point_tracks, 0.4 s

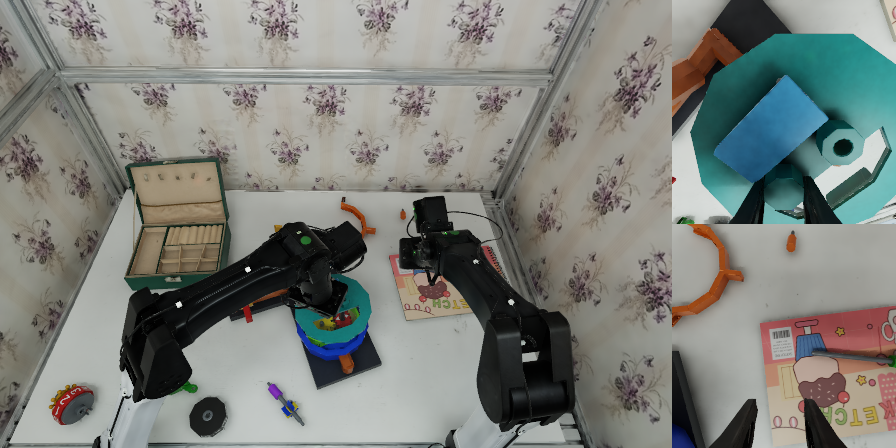R 184 75 907, -1 15 99, 100 3 1, 34. L -30 170 803, 6 53 85, 91 31 -26, 26. Camera 867, 2 -65 -76
0: (428.4, 252.6, 0.788)
1: (403.9, 256.2, 0.906)
2: (427.2, 256.8, 0.907)
10: (315.1, 283.4, 0.702)
11: (331.6, 311.2, 0.797)
12: (311.4, 302.9, 0.809)

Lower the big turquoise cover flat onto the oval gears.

0: (428.4, 252.6, 0.788)
1: (404.1, 256.0, 0.906)
2: (427.2, 256.6, 0.907)
10: (315.0, 286.3, 0.710)
11: (325.4, 310.9, 0.809)
12: (316.7, 307.4, 0.815)
